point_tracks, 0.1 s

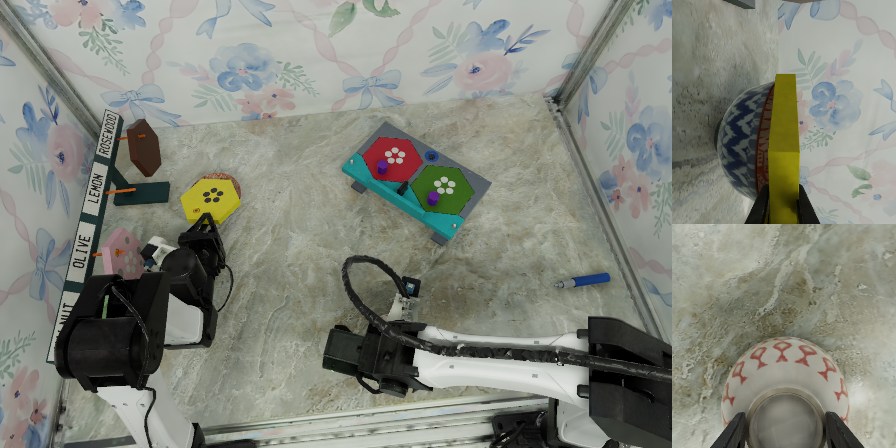R 109 200 777, 16 0 99, 96 22 -15, 49. L -263 -7 885, -8 -77 64, -4 -63 -77, 15. Camera 853, -2 -47 -88
0: (395.5, 355.4, 0.659)
1: (378.0, 330.7, 0.783)
2: (416.1, 340.6, 0.772)
10: (200.3, 269.9, 0.809)
11: (204.7, 215.1, 0.871)
12: (209.5, 226.2, 0.899)

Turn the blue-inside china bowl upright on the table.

0: (395.3, 355.4, 0.659)
1: (389.5, 333.8, 0.779)
2: (404.2, 337.6, 0.775)
10: (195.9, 264.9, 0.771)
11: (202.2, 208.5, 0.834)
12: (204.6, 214.8, 0.850)
